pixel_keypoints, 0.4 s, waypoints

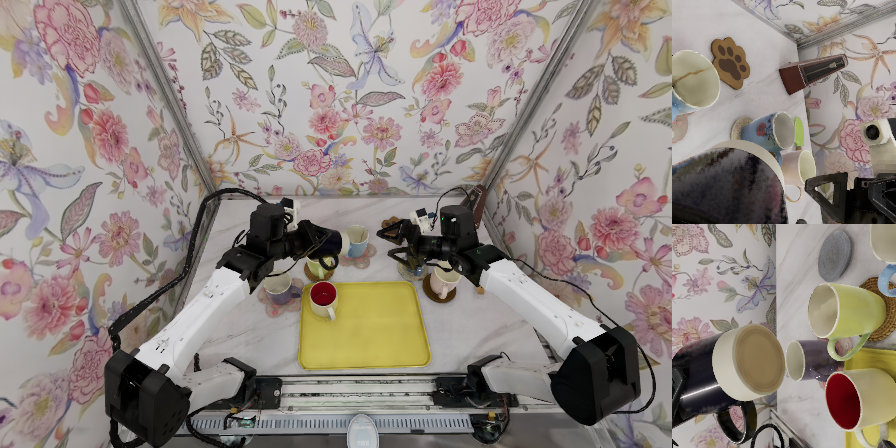R 136 54 746, -84 -3 55, 42 62 67, 89. L -28 26 727, 72 -18 67, 54 -47 -70, 9. Camera 860, 0 -66 -75

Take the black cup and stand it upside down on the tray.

R583531477536488443538532467 L448529479488493465485500459
